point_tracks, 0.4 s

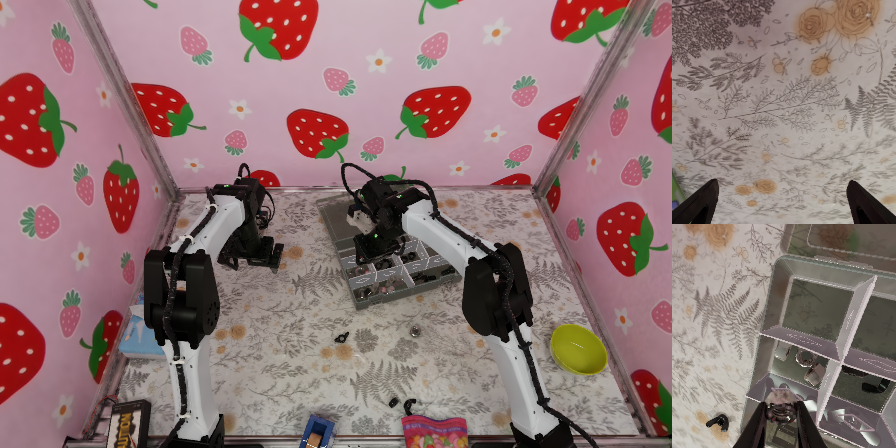R 68 88 969, -34 53 78, 83 -22 51, 24. L -196 105 953, 2 64 77, 99 8 -9, 96. Camera 900, -2 -64 -77
0: (384.5, 234.4, 0.876)
1: (356.5, 261.7, 0.958)
2: (370.5, 257.0, 0.980)
10: (246.1, 237.1, 0.861)
11: (278.8, 269.4, 0.948)
12: (232.6, 265.2, 0.958)

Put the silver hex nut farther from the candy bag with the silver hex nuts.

0: (376.6, 245.1, 0.914)
1: (353.8, 269.4, 1.001)
2: (360.1, 267.4, 1.012)
10: (246.1, 237.1, 0.861)
11: (278.8, 269.5, 0.948)
12: (232.6, 265.3, 0.958)
